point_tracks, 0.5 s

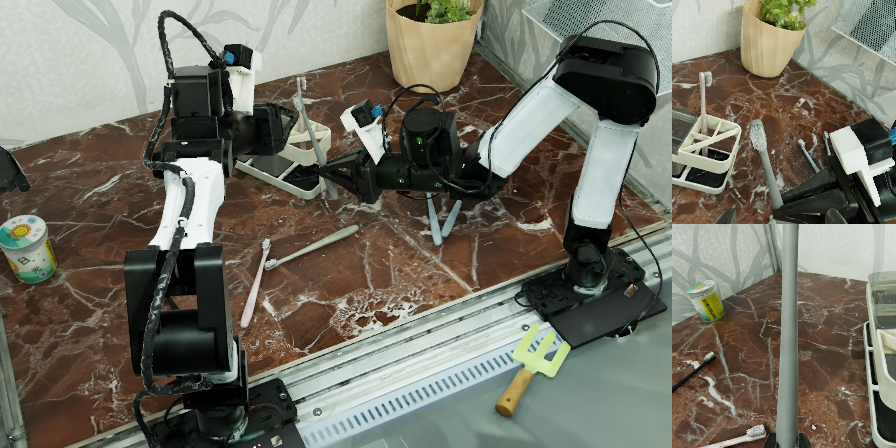R -12 -86 1251, -93 -5 36, 33 -52 79, 8. L -83 -152 1131, 52 -32 79, 85 8 -52, 42. Camera 968, 0 -71 -70
0: (401.0, 172.0, 1.208)
1: (325.4, 174.1, 1.240)
2: (331.5, 166.0, 1.263)
10: (226.2, 137.3, 1.035)
11: (296.4, 118.2, 1.115)
12: (261.4, 117.7, 1.147)

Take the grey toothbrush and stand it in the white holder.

0: (399.2, 162.6, 1.198)
1: (322.6, 158.0, 1.224)
2: (326.7, 152.2, 1.240)
10: (226.2, 137.2, 1.035)
11: (296.6, 118.2, 1.114)
12: (261.2, 117.8, 1.147)
